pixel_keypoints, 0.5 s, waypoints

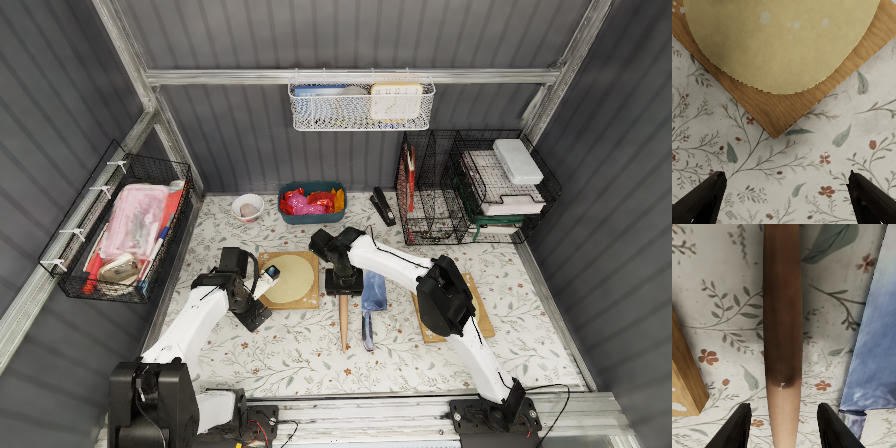R 22 203 917, 0 64 77, 100 0 -1, 44. L -231 223 855, 1 39 92, 72 64 -28, 88. Camera 882, -1 -63 -77

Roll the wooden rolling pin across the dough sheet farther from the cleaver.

R507580521498611519517611519 L402611499429645498401600500
